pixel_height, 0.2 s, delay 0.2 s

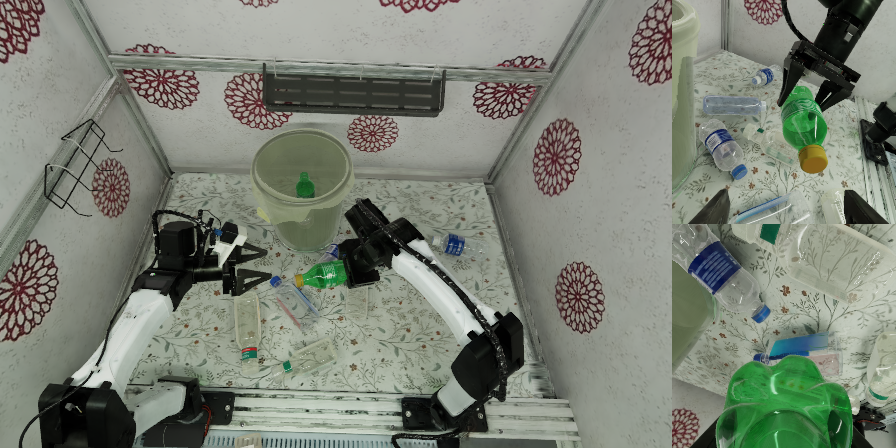R 39 764 376, -38 91 14, 24 24 -94, 57. L -150 707 362, 95 24 21, 27 -24 -93, 69. Camera 956, 2 83 56, 100 -2 0

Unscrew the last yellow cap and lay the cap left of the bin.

R337255210506505510479 L270259248527501505501
